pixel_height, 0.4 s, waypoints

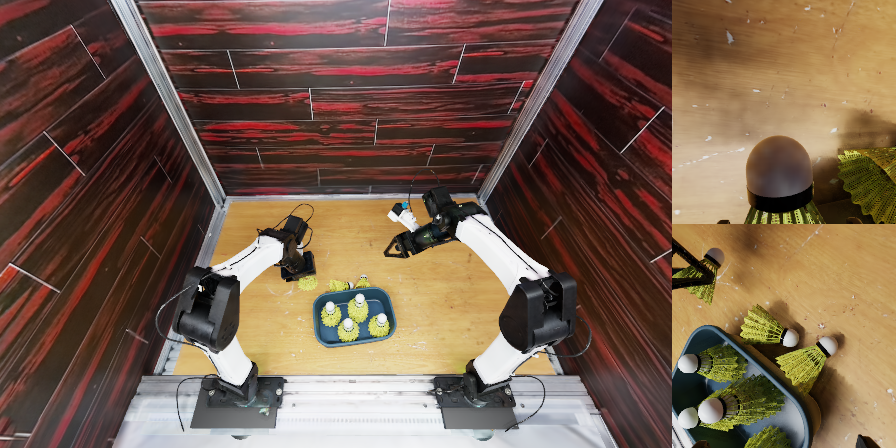R 157 674 448, -67 74 9, 64 50 59, 64. L -111 792 434, 24 96 12, 95 -25 16, 47. Camera 884, -2 77 63, 100 2 0

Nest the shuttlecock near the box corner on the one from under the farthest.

R373233228481479523499 L302259184562538472495
